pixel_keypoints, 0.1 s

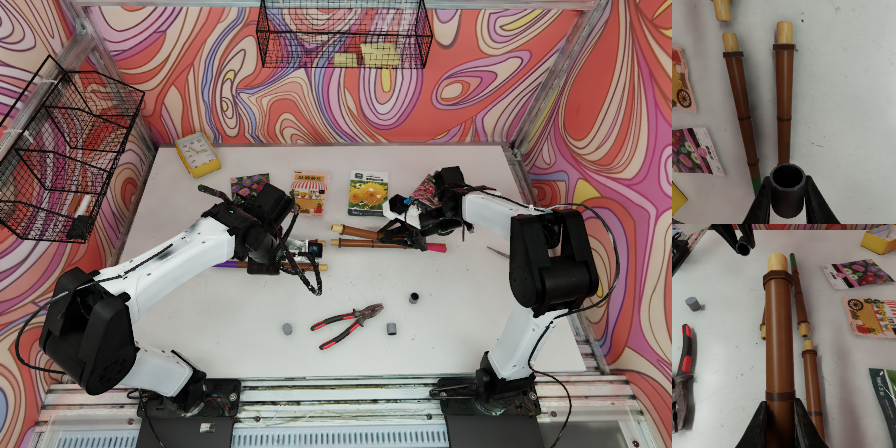R 111 28 876, -87 28 40, -1 -83 56, 19. L -135 75 838, 9 28 95, -3 96 -28, 21. Camera 854, 1 -57 -82

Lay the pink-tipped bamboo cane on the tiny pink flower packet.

R597492505545514497545503485 L434515477450527491451513479
